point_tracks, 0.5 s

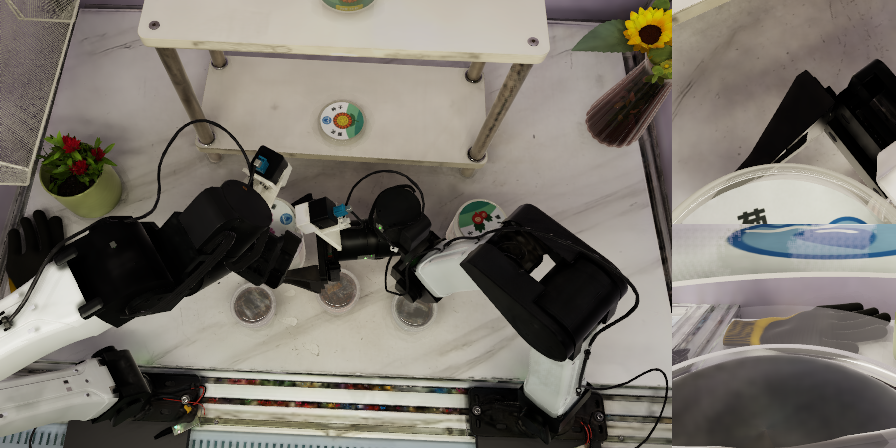R -87 33 764, -100 10 -1, -9 -92 39, 82. L -88 2 690, 34 -22 92, 85 49 -20, 82. Camera 868, 0 -36 -93
0: (359.1, 239.3, 0.766)
1: (276.9, 281.8, 0.744)
2: (273.4, 214.7, 0.784)
10: (217.2, 249.7, 0.581)
11: (300.8, 245.2, 0.681)
12: (235.4, 206.1, 0.700)

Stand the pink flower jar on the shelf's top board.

0: (359.4, 237.7, 0.763)
1: (276.3, 266.8, 0.748)
2: (273.7, 225.7, 0.771)
10: (218.0, 249.2, 0.581)
11: (288.5, 236.4, 0.685)
12: (249.2, 212.9, 0.697)
